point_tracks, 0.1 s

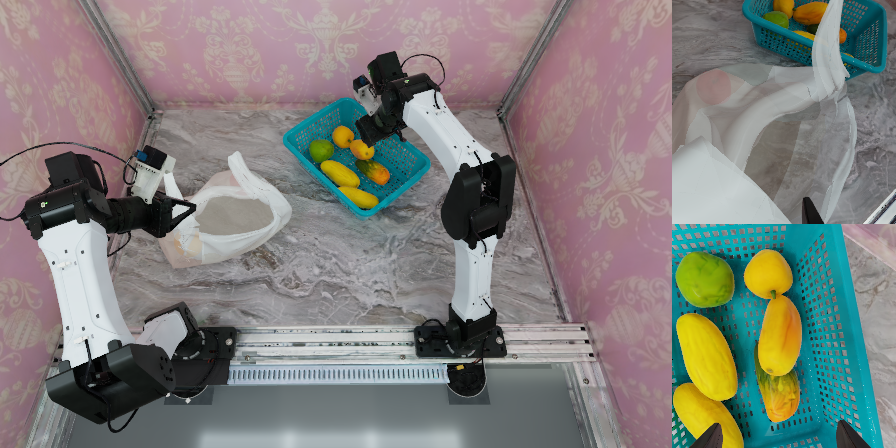R 96 -228 907, -15 4 99, 85 -51 15, 63. L -292 -35 711, 53 -16 84, 82 34 -45, 20. Camera 872, 1 -48 -88
0: (388.8, 116.2, 0.789)
1: (360.8, 140.2, 0.901)
2: (388.6, 124.5, 0.913)
10: (124.0, 214.6, 0.611)
11: (192.9, 209.4, 0.702)
12: (179.8, 202.8, 0.720)

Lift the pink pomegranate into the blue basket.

0: (387.8, 121.2, 0.791)
1: (359.2, 146.6, 0.901)
2: (387.1, 131.0, 0.917)
10: (121.6, 215.8, 0.609)
11: (189.5, 211.4, 0.702)
12: (180.1, 206.3, 0.716)
